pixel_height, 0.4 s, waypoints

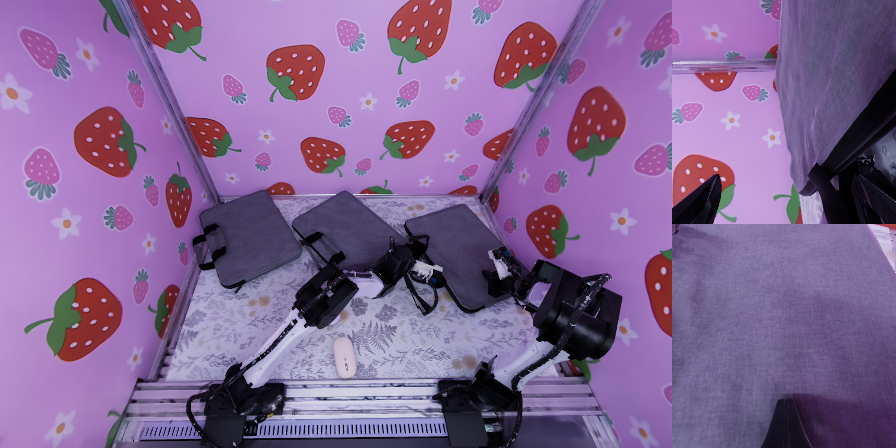R 493 834 474, -23 61 76, 94 -4 33, 0. L 289 807 563, 69 19 70, -13 98 -13, 92. Camera 879, -1 77 64, 100 1 0

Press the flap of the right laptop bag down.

R484278034492501504500 L421247067498501502501
